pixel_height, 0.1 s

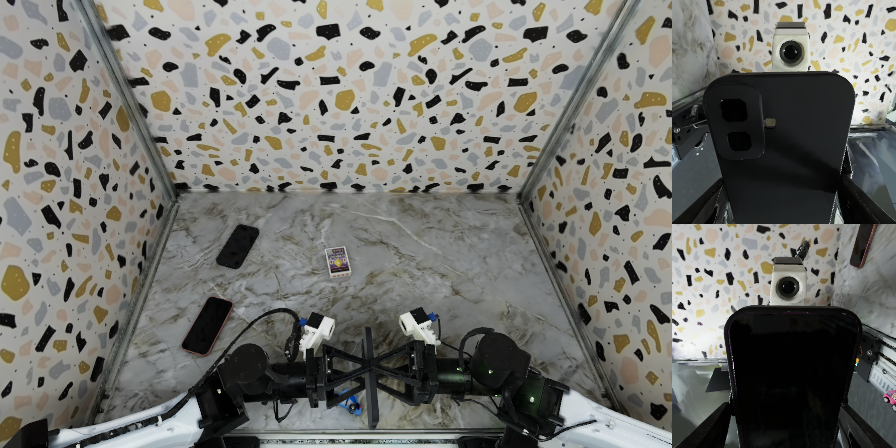R 80 630 218, -100 7 6, 7 100 0, 76. L 50 636 216, 100 -4 6, -4 -100 1, 74. Camera 889, 1 76 65, 100 -1 0

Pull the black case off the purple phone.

R377378262500494502501 L364380259501506498486
